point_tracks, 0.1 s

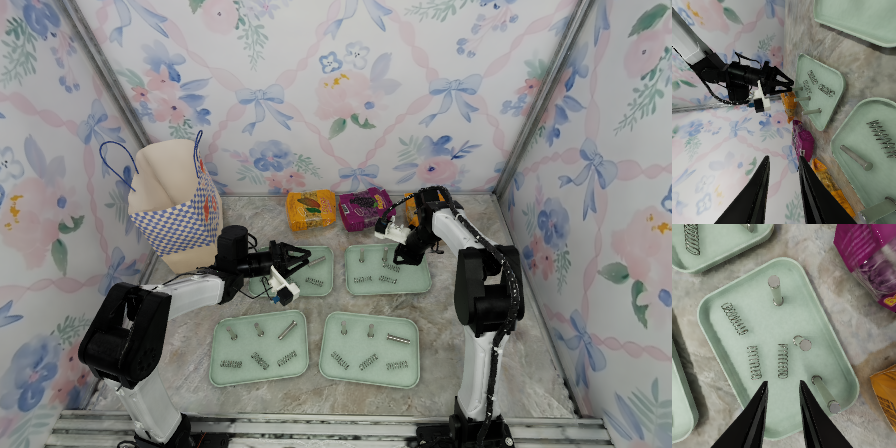R 179 93 967, -34 48 81, 42 -69 59, 33. L -80 87 873, 93 -10 36, -21 66 72, 30. Camera 878, -3 -64 -76
0: (422.2, 237.9, 0.869)
1: (396.1, 263.8, 0.951)
2: (401.9, 249.9, 0.982)
10: (257.5, 264.6, 0.829)
11: (303.5, 263.6, 0.891)
12: (306.3, 252.3, 0.855)

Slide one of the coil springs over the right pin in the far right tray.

0: (421.6, 241.5, 0.883)
1: (395.6, 267.0, 0.964)
2: (401.2, 252.9, 0.995)
10: (257.5, 264.7, 0.830)
11: (303.4, 263.8, 0.891)
12: (306.4, 252.1, 0.854)
